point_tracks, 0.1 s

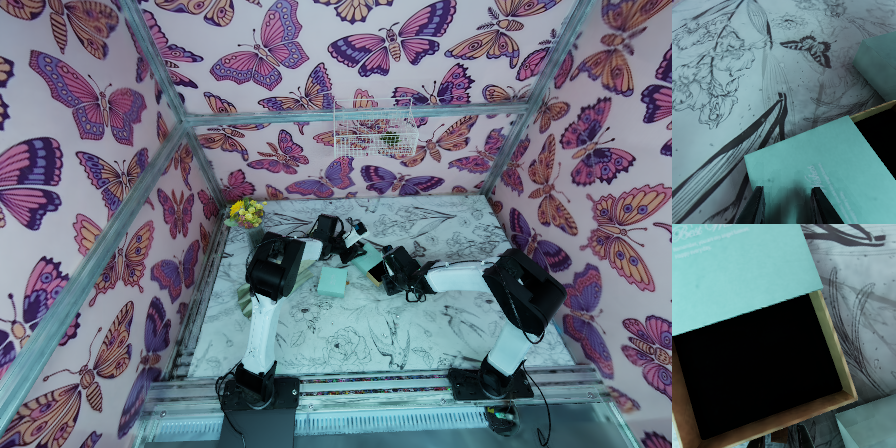R 187 195 947, -15 20 97, 94 -29 20, 21. L 97 92 1006, 82 14 55, 29 72 -62, 30. Camera 872, -2 -65 -76
0: (404.3, 280.8, 0.831)
1: (385.4, 283.0, 0.943)
2: (396.2, 279.0, 0.951)
10: (335.4, 246.1, 0.940)
11: (365.0, 254.9, 0.991)
12: (360.2, 244.2, 1.022)

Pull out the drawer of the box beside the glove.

0: (404.1, 279.9, 0.827)
1: (384.8, 282.1, 0.938)
2: (395.5, 278.2, 0.947)
10: (334.9, 247.8, 0.944)
11: (363.9, 256.9, 0.996)
12: (359.0, 246.3, 1.028)
